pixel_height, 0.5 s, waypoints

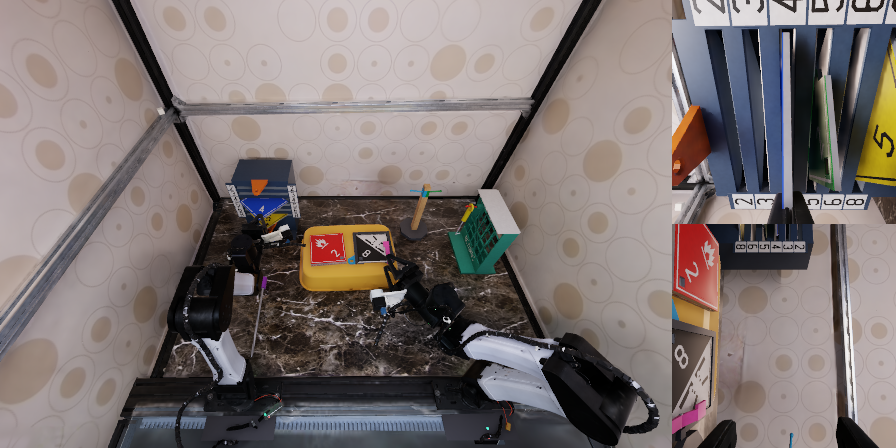R 146 676 412, -54 0 84, -1 -100 0, 55. L -256 695 603, 0 -1 100, 0 100 1, 5. Camera 879, -1 77 64, 100 1 0

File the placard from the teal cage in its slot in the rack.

R389265203500500500501 L262211182499502500495
